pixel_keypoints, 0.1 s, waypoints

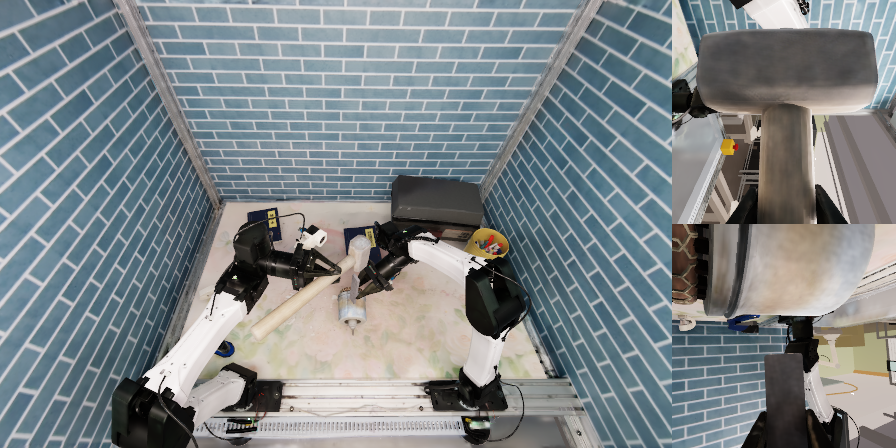R 61 196 795, -76 65 10, 50 67 -54, 24. L -3 109 599, 98 16 -11, 2 -64 -77, 29. Camera 897, 1 -64 -77

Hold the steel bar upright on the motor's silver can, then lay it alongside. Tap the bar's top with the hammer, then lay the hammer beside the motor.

R552566515519601507522609524 L446562507499574527498580489
